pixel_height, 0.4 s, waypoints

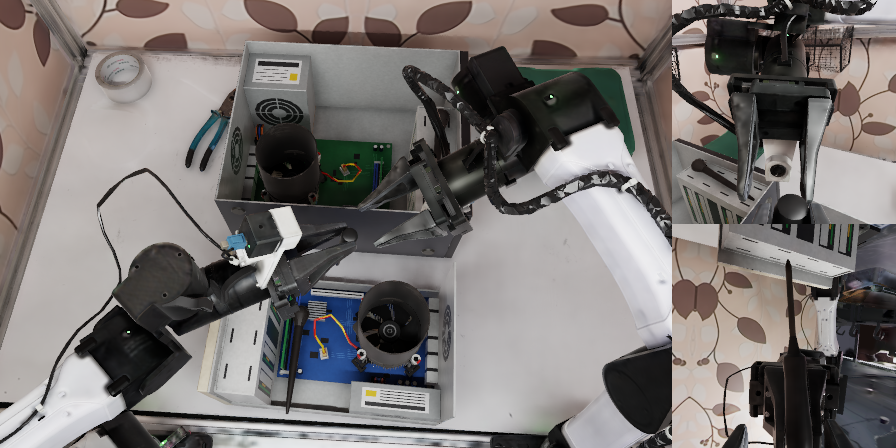R 33 546 246, -86 39 -32, 38 8 -92, 40. L -9 530 218, 92 -2 39, 39 3 -92, 18. Camera 857, -2 91 41, 100 2 0

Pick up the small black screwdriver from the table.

R363233304500499500499 L335236340504501476482
